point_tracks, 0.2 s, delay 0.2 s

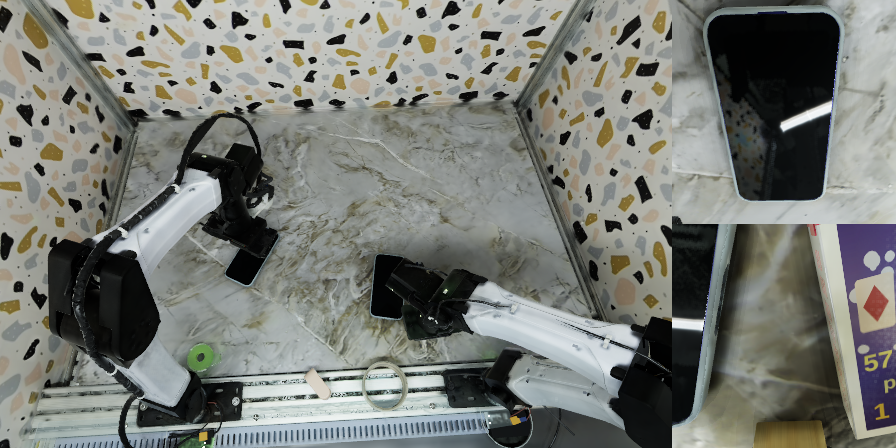R 184 219 735, 2 46 89, 99 -14 5, 26. L -197 44 752, -1 52 85, 90 38 -22, 93. Camera 775, -1 -45 -89
0: (435.6, 314.3, 0.628)
1: (411.8, 328.6, 0.734)
2: (432.7, 325.3, 0.736)
10: (232.5, 214.3, 0.650)
11: (267.9, 254.6, 0.740)
12: (224.3, 234.2, 0.764)

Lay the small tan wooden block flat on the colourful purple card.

0: (436.0, 313.9, 0.626)
1: (417.9, 327.5, 0.732)
2: (427.1, 326.0, 0.733)
10: (236.2, 227.1, 0.688)
11: (265.9, 269.0, 0.771)
12: (224.1, 249.0, 0.795)
